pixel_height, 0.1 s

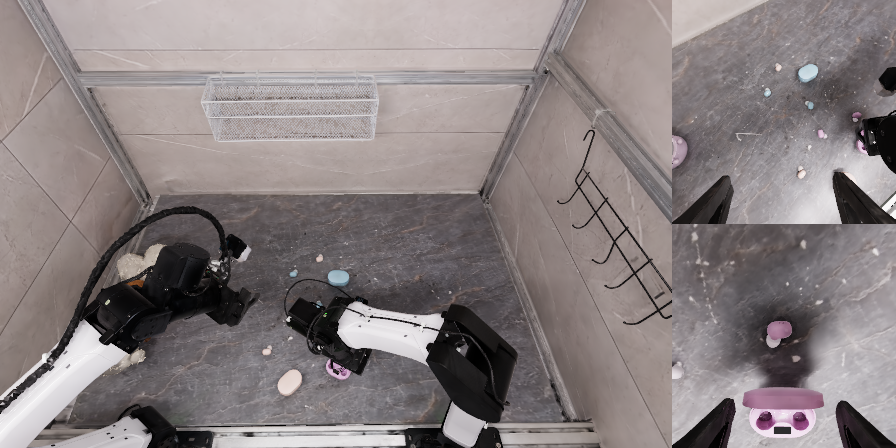R 22 838 308, 12 97 19, 89 -2 -46, 73. L -192 636 363, 39 72 57, 82 1 -57, 75. Camera 891, 0 77 64, 100 0 0

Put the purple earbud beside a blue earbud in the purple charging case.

R348336063475493515493 L239288255500500500501
